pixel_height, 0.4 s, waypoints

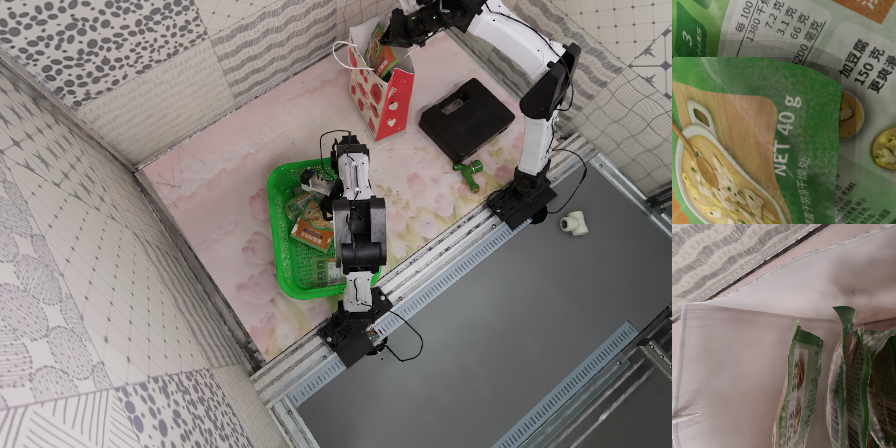R 132 763 739, -59 75 29, 81 54 24, 4. L -7 980 351, -30 94 -19, 44 31 84, 43. Camera 1033, 1 95 31, 100 -1 0

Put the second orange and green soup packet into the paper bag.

R389037284501499501527 L332210052500500501457
